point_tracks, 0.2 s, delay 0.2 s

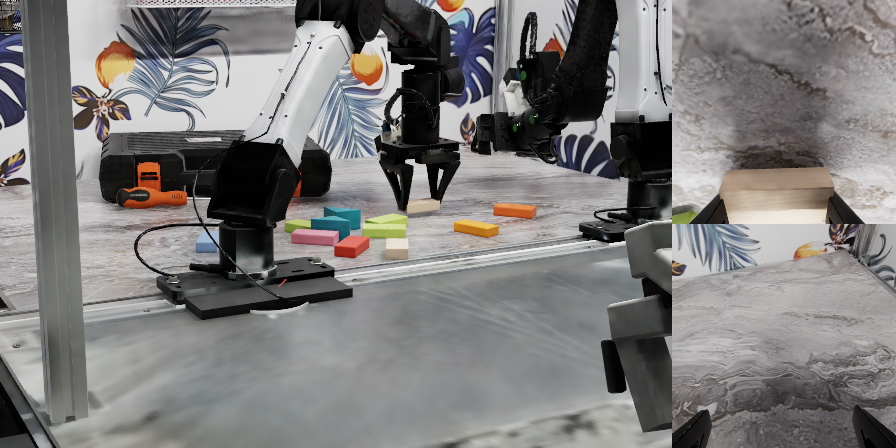R 284 -133 1852, -30 21 93, 95 3 30, 91. L 127 -38 1625, 1 97 23, 88 -12 45, 58. Camera 360, 0 -97 -23
0: (532.8, 126.7, 1.740)
1: (470.6, 145.5, 1.835)
2: (528.9, 148.9, 1.869)
10: (420.4, 120.5, 1.597)
11: (441.2, 196.4, 1.643)
12: (397.9, 201.9, 1.608)

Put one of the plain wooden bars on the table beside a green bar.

0: (532.8, 126.6, 1.740)
1: (470.6, 145.5, 1.835)
2: (528.9, 148.8, 1.869)
10: (420.5, 124.8, 1.597)
11: (438.9, 201.4, 1.640)
12: (399.2, 205.8, 1.608)
